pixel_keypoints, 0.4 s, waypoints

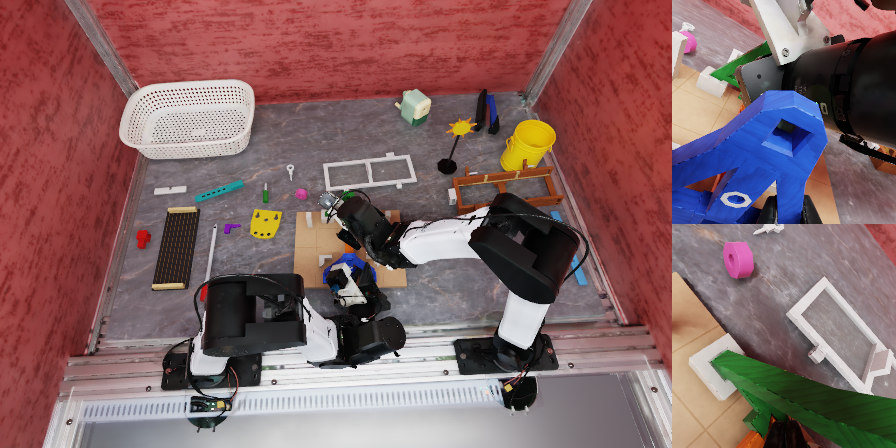R 32 -26 908, -27 -37 89, 61 -78 -13, 0. L 61 100 823, 9 -80 60, 84 -26 -48, 12. Camera 831, -2 -49 -87

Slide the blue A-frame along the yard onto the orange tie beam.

R530512499 L525646504532568508525570502
